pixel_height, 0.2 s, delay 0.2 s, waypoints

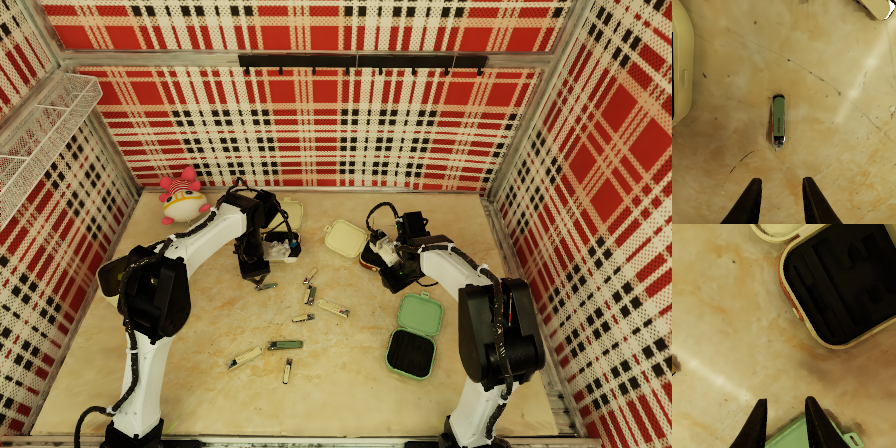R 145 819 505, -21 93 29, 82 1 57, 26. L -193 815 514, -2 100 -3, 29 -3 -96, 27. Camera 883, 1 76 64, 100 -1 0

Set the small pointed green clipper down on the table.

R391280064500499500499 L260283030503502500499
